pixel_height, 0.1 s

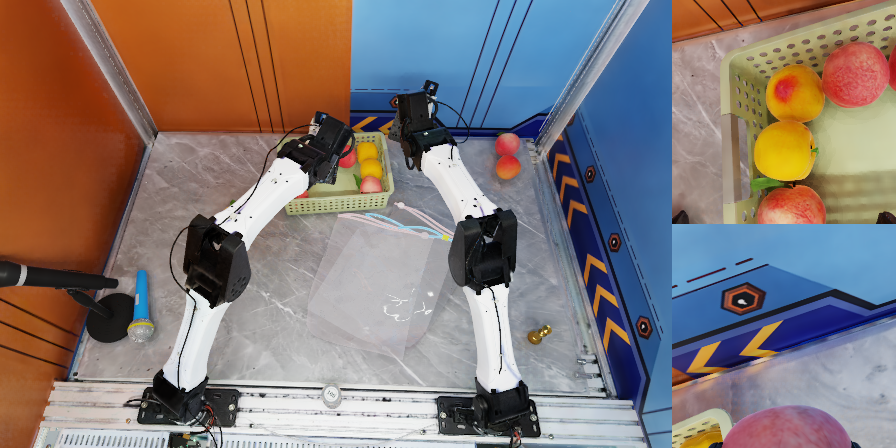R 180 758 734, 11 59 80, 94 18 -27, 52. L -79 771 630, -22 71 66, 95 32 -3, 83. Camera 933, -1 86 51, 100 1 0

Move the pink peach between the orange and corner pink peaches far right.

R424120180507502497496 L310169138495494513499
